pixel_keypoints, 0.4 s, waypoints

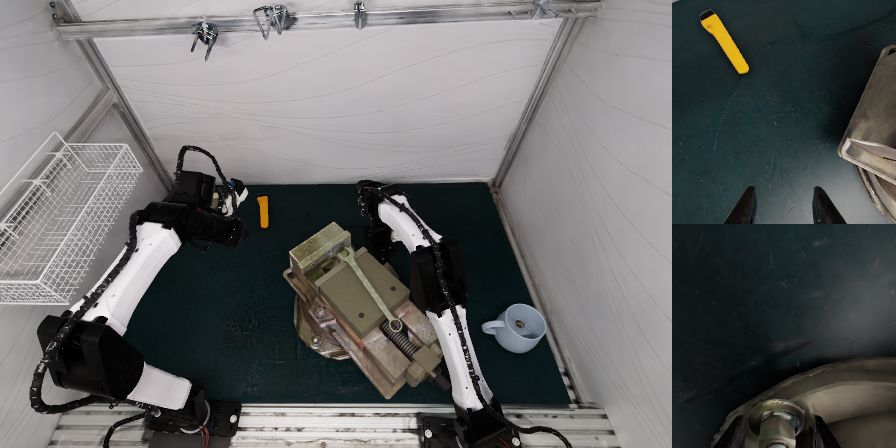R 126 96 991, 5 65 76, 34 70 -62, 40. L -240 19 839, 27 12 96, 91 29 -29, 36. Camera 870, -4 -63 -78

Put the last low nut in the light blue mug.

R545508495537533499547560494 L374503500414517499394505501
